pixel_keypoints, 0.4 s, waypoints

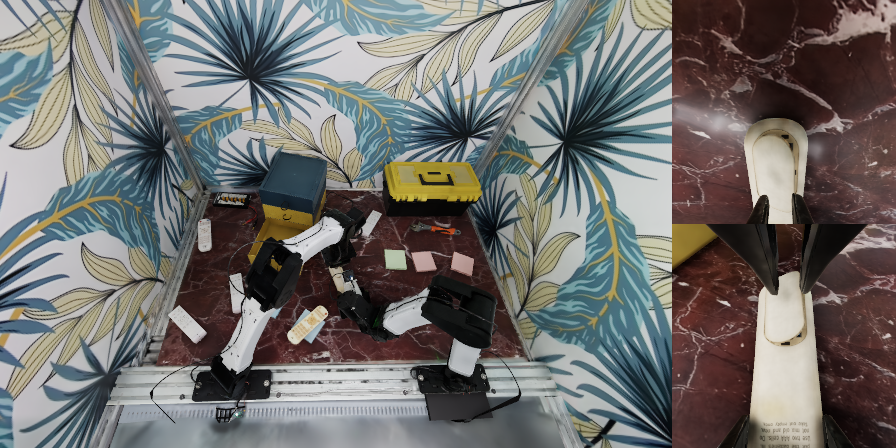R 33 228 939, -30 -24 92, 93 -26 24, 43. L 7 139 955, -1 59 81, 93 -28 22, 14. Camera 901, 5 -60 -80

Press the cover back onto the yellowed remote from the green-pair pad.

R522629498506603503511600493 L500547545501573535494576537
